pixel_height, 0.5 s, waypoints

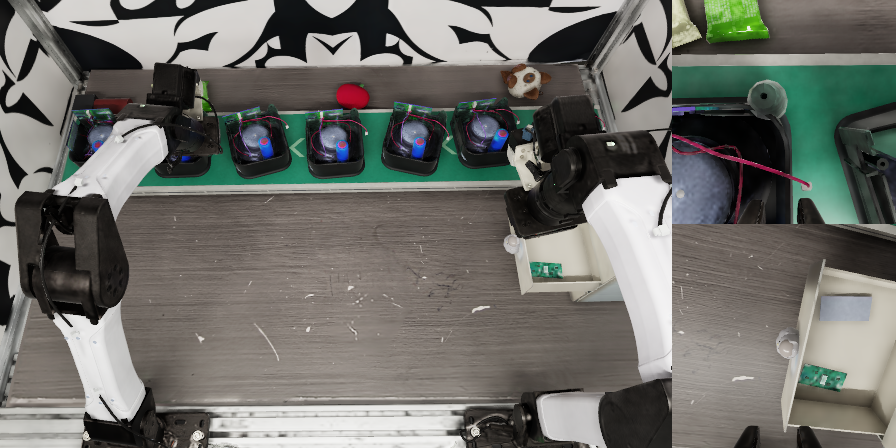R 269 680 304, 4 98 17, 98 -7 20, 17. L -277 803 537, -2 88 47, 100 2 1, 16. Camera 881, -2 91 41, 100 2 0

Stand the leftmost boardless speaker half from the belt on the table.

R529222201500500500501 L201128122499502498501
